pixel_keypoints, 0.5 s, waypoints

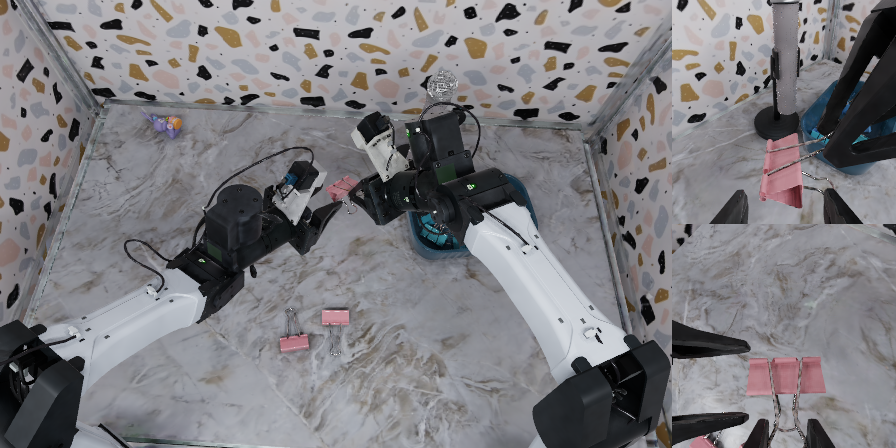R 39 -51 754, -59 -5 80, 74 -43 52, 20. L -16 -42 763, 71 -45 54, 67 66 -32, 45. Camera 873, 2 -46 -89

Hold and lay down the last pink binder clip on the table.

R580451500517459502533446498 L437507509507474509482438507
